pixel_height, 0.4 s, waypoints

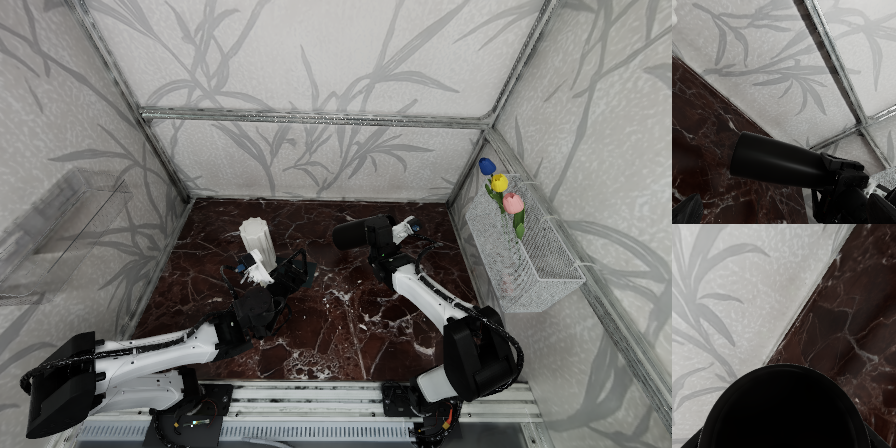R 171 660 525, 24 41 88, 54 70 -47, 74. L -95 607 370, 29 5 95, 54 -83 -12, 93. Camera 865, 2 78 63, 100 -3 0

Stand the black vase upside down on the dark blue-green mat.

R375222241520495527476 L303256263494495469501
